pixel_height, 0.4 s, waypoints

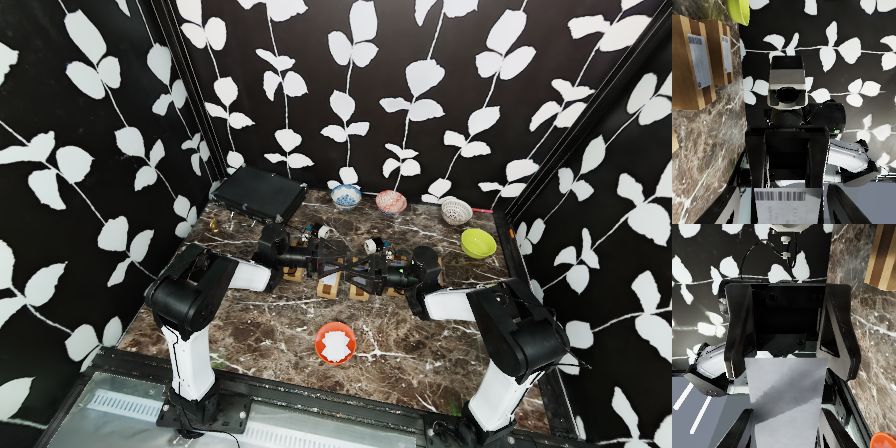R 52 625 358, -100 0 7, 0 100 -3, 40. L 33 628 399, 100 1 -7, 1 -100 2, 60. Camera 797, 2 77 64, 100 -3 0

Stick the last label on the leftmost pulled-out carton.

R349273171500500500487 L341260172500500500468
